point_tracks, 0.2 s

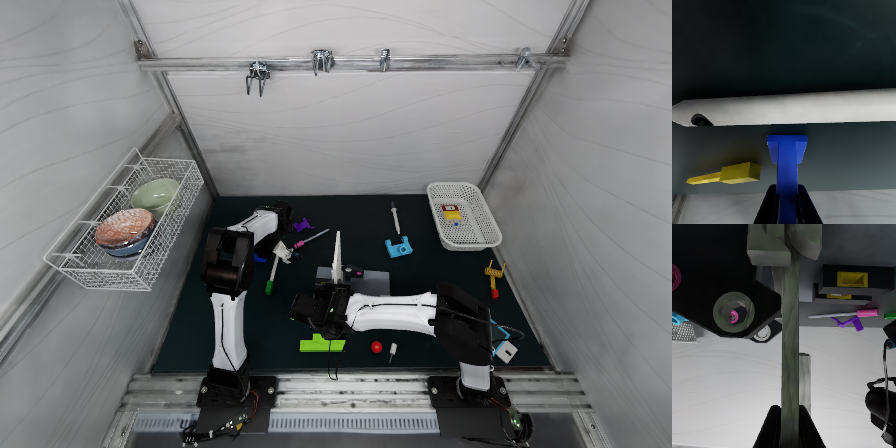R 2 173 806, 9 -34 93, -100 -4 9, 8. L -270 104 988, -48 48 74, -21 75 -63, 12. Camera 862, -1 -65 -76
0: (332.3, 308.6, 0.694)
1: (341.4, 283.1, 0.805)
2: (331.9, 282.5, 0.807)
10: (271.1, 238.3, 0.899)
11: (259.2, 256.6, 0.978)
12: (262.6, 249.5, 0.998)

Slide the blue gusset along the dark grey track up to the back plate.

0: (332.2, 308.6, 0.697)
1: (340.1, 282.8, 0.808)
2: (333.3, 282.2, 0.810)
10: (271.0, 237.8, 0.897)
11: (259.7, 254.8, 0.979)
12: (261.8, 250.2, 0.992)
